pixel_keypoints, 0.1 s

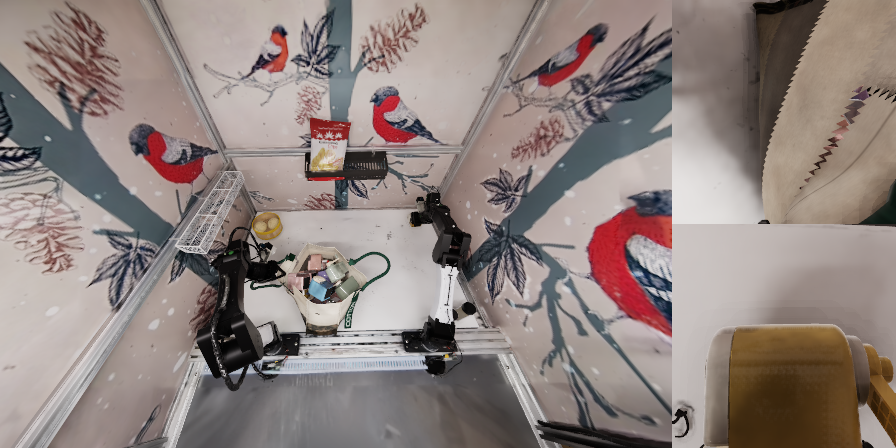R 470 -23 1094, 1 16 99, 100 -6 0, 61. L -219 202 757, 55 31 77, 82 -33 -46, 11. Camera 884, 0 -65 -76

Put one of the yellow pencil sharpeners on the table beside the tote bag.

R591488514577493513584493513 L420569501447573507443575499
